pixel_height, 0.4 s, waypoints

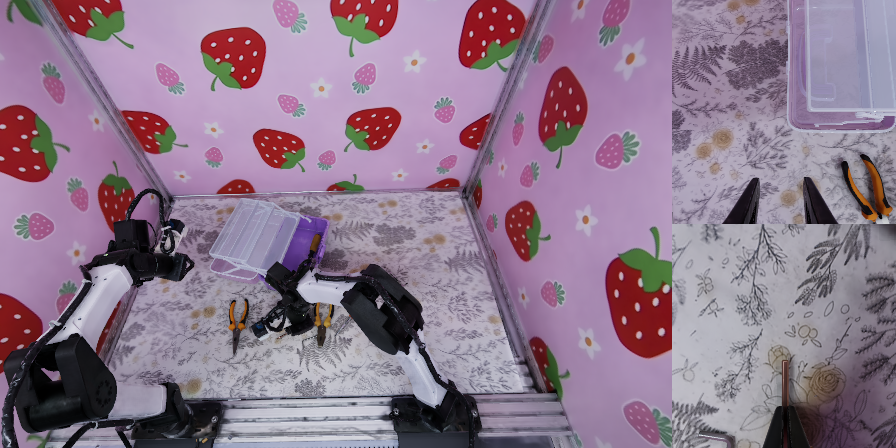R -161 881 332, -31 94 -15, -50 -2 87, 4. L -439 737 465, 13 83 54, 97 1 -24, 31. Camera 900, -3 78 63, 100 3 0

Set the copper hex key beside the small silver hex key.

R290333016498498498496 L186264161501501499499
